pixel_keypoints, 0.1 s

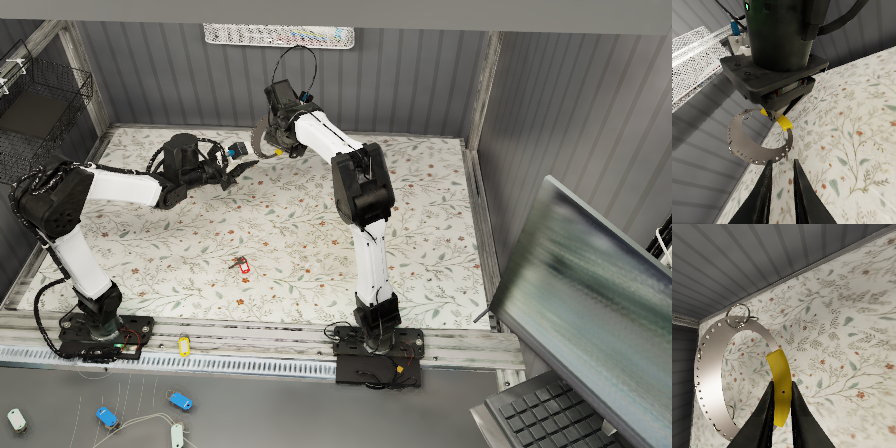R -128 -205 1330, -19 3 98, 90 41 16, 18. L -206 -159 1286, 77 -32 55, 41 91 -4, 22. Camera 1045, 0 -68 -73

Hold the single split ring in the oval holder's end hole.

R454365501446377502453382500 L375424503423416502414389502
